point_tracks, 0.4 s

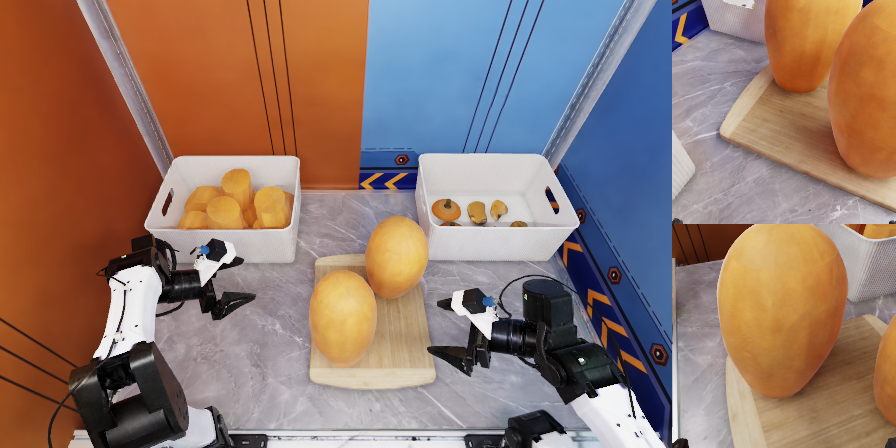R 194 192 688, -86 0 50, 35 -71 61, 93. L -194 115 771, 84 -2 55, 40 70 -59, 93. Camera 873, -1 -65 -76
0: (510.6, 336.6, 0.627)
1: (434.0, 354.8, 0.653)
2: (445.1, 301.3, 0.722)
10: (182.3, 285.6, 0.706)
11: (250.5, 301.3, 0.738)
12: (236.7, 258.7, 0.804)

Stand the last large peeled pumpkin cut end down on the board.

done
